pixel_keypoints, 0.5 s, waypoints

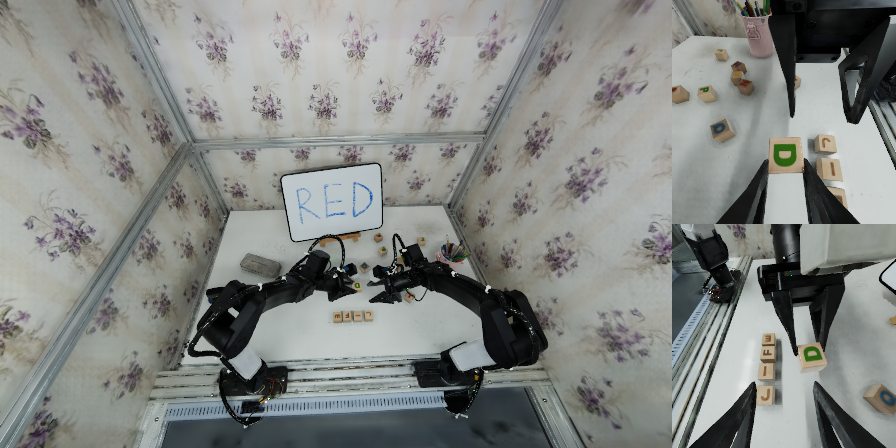R 120 231 838, -85 39 36, -4 -72 69, 52. L 59 223 871, 84 26 47, 14 74 -65, 29. Camera 910, 0 -66 -76

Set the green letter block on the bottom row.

R560585503528611501526585491 L479590480511605483510597462
